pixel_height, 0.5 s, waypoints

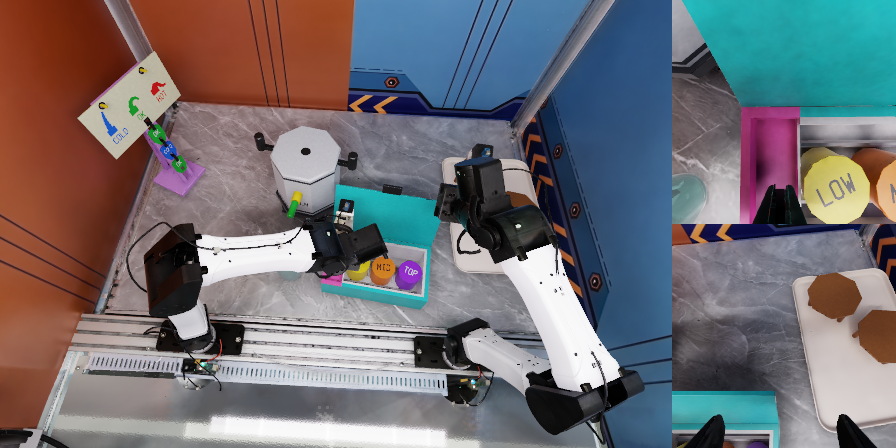R 269 636 396, 12 71 70, 98 0 -18, 68. L 26 792 350, 9 85 51, 98 0 -18, 7. Camera 913, 2 89 46, 100 -2 0

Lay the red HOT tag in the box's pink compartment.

R460198277500500500501 L341245124512499497495
